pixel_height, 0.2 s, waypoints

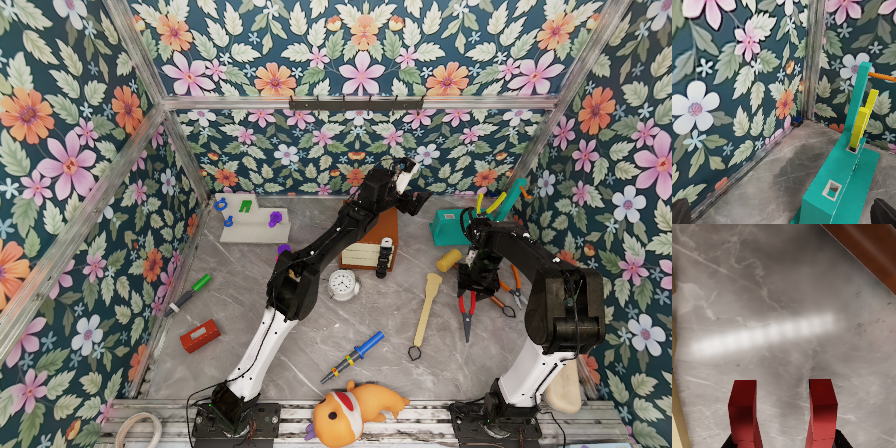R 368 818 414, -4 99 -15, 97 1 -24, 43. L 228 640 673, 80 13 58, 59 0 -81, 93. Camera 889, 0 77 64, 100 1 0

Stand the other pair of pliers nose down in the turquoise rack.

R470283105515498498458 L414190227501505500500
